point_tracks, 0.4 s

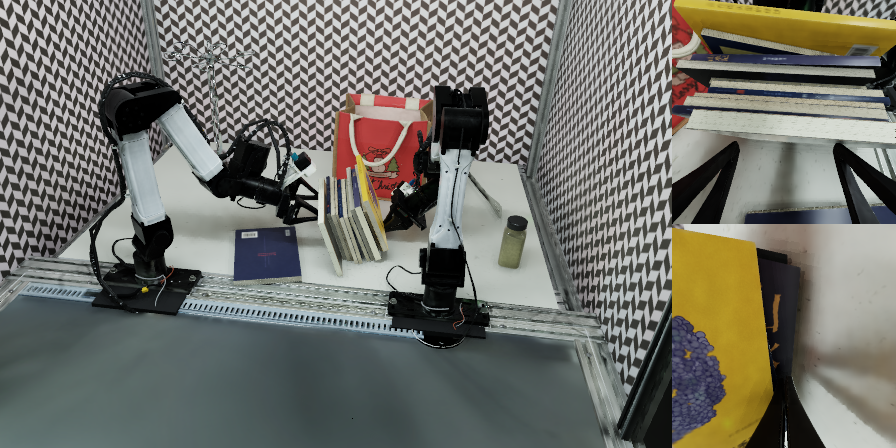R 115 9 1333, -71 53 46, 70 58 41, 0. L -46 -43 1287, 93 28 25, 8 51 -86, 93. Camera 733, 1 -85 -52
0: (423.0, 200.0, 1.277)
1: (381.1, 225.2, 1.328)
2: (386.6, 230.0, 1.337)
10: (266.4, 190.6, 1.257)
11: (317.4, 217.8, 1.239)
12: (314.9, 194.3, 1.336)

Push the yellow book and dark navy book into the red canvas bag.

0: (431.0, 204.9, 1.284)
1: (389.5, 230.4, 1.336)
2: (395.1, 235.1, 1.344)
10: (266.4, 190.6, 1.257)
11: (317.4, 217.9, 1.239)
12: (314.9, 194.3, 1.336)
